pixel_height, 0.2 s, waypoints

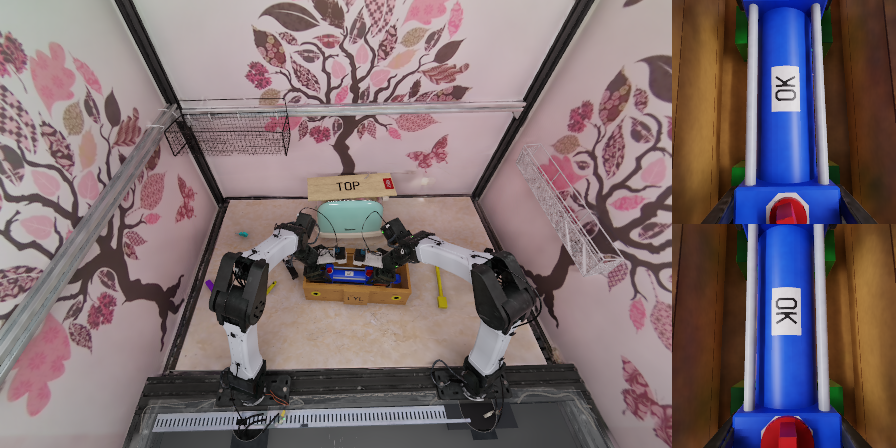R 107 814 449, -54 84 3, 6 1 100, 54. L -33 811 458, 56 83 -4, -6 -1 -100, 54. Camera 888, -1 77 64, 100 1 0

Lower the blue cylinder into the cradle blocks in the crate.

R370274073500500500488 L328273073500500501487
